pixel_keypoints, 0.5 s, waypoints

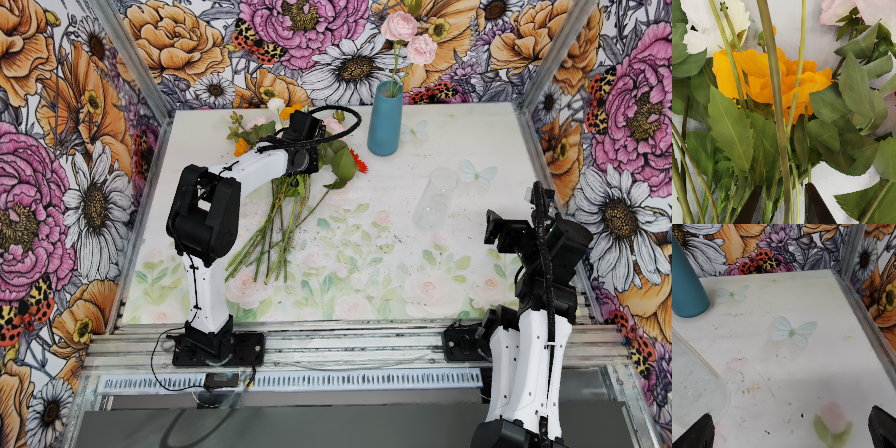R 383 -19 807, 2 -62 78, 100 2 -1, 94. L -94 -168 1011, 1 -11 99, 100 -4 -1, 26. Camera 888, -2 -48 -88

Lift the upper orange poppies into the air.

R713515541654462495702443520 L462404506470408505463408505
